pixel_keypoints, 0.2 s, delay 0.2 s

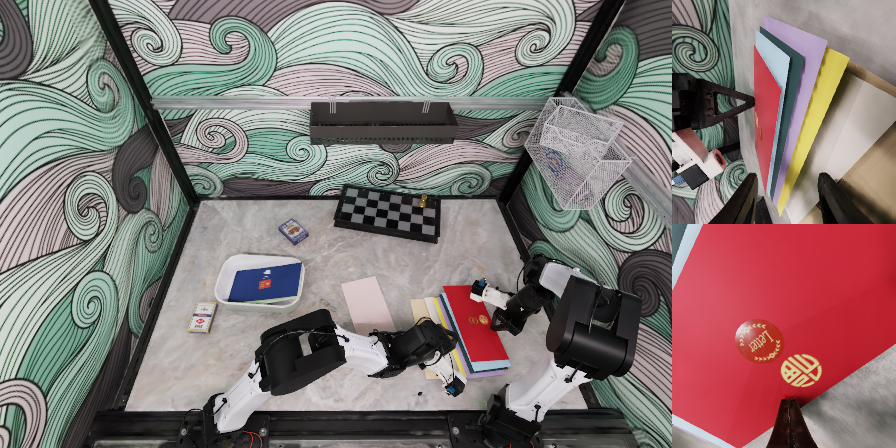R 430 277 899, -25 67 70, 64 -43 64, 0. L 287 304 854, 78 7 62, -47 72 52, 47. Camera 884, 0 -65 -76

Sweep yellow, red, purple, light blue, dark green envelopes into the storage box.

R685619507656655508659648507 L582687500602688502620664498
